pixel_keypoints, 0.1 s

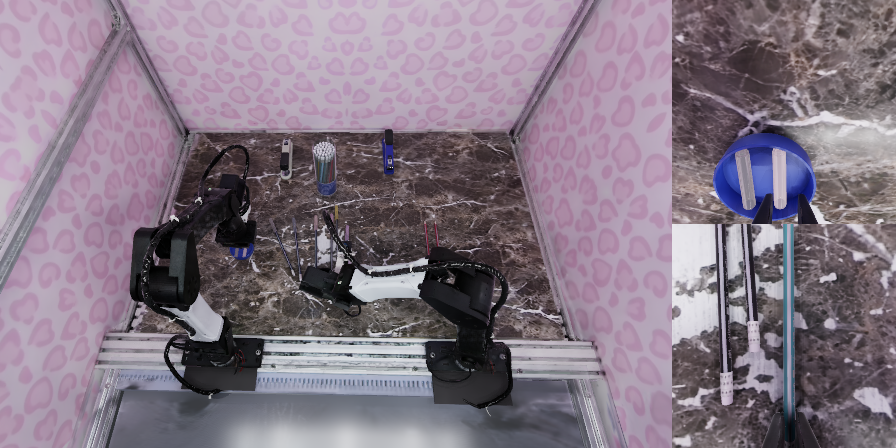R 24 158 999, 4 -1 100, 100 5 -4, 6. L -261 58 1034, 2 45 89, 100 2 -3, 15. Camera 963, -2 -49 -87

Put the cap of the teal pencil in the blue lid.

R508589457501573460507574463 L398501496419530496404529497
